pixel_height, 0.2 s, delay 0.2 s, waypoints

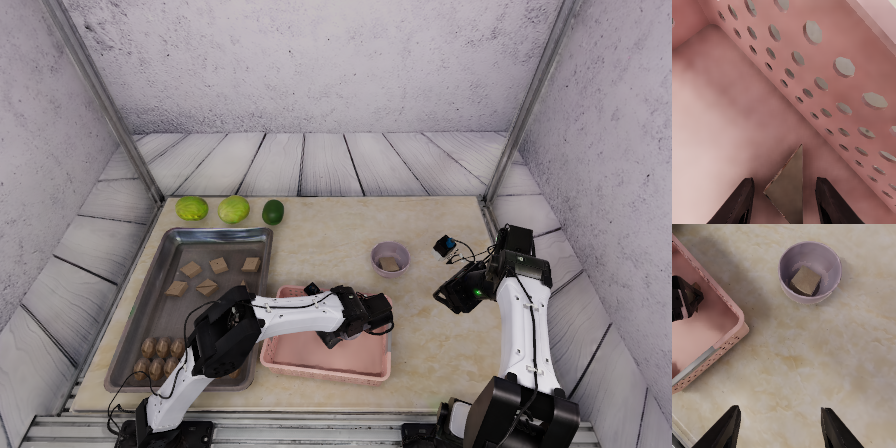R 238 697 429, -36 82 44, 78 1 63, 55. L -27 864 432, -23 86 46, 76 -14 63, 41. Camera 887, -1 74 67, 100 2 0

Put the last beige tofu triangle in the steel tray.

R447289191500500500501 L331323023500500500498
